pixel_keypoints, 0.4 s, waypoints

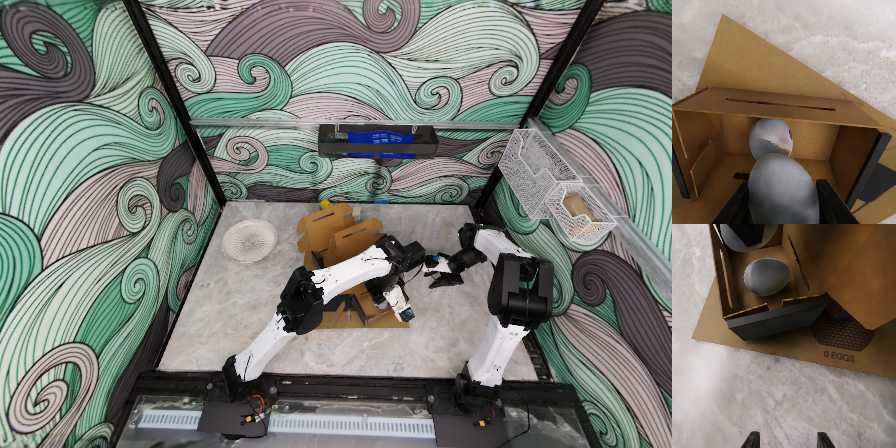R 311 187 906, -56 59 59, -15 -77 62, 39. L 139 223 845, -1 63 78, -86 40 -32, 43. Camera 882, -1 -65 -76

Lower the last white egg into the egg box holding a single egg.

R623557501598598497589570504 L551577511537612509552603503
